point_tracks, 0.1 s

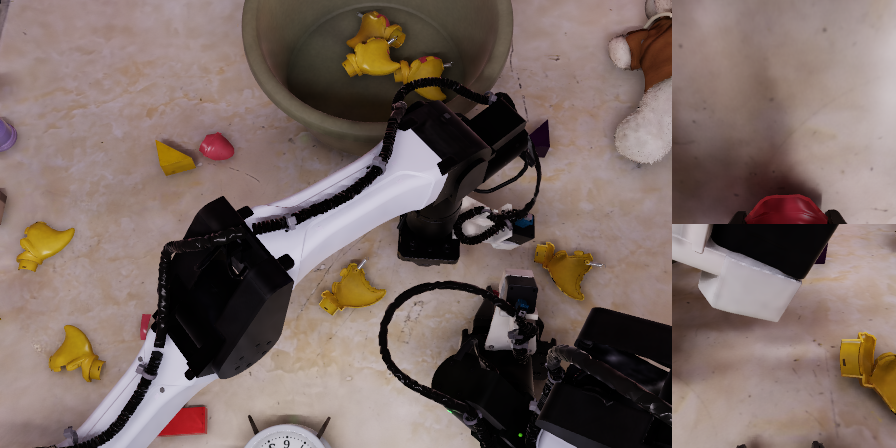R 200 90 862, 14 -70 70, 99 10 -10, 31. L 109 26 882, 3 40 92, -9 91 -40, 36. Camera 850, -4 -39 -92
0: (505.9, 384.7, 0.778)
1: (481.7, 296.6, 0.864)
2: (524.6, 301.2, 0.859)
10: (433.8, 203.6, 0.773)
11: (423.9, 266.8, 0.871)
12: (425.6, 224.4, 0.894)

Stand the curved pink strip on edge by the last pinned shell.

0: (505.8, 384.7, 0.778)
1: (483.7, 296.8, 0.864)
2: (522.5, 300.9, 0.860)
10: (431.1, 201.1, 0.777)
11: (422.1, 261.3, 0.878)
12: (423.7, 223.6, 0.897)
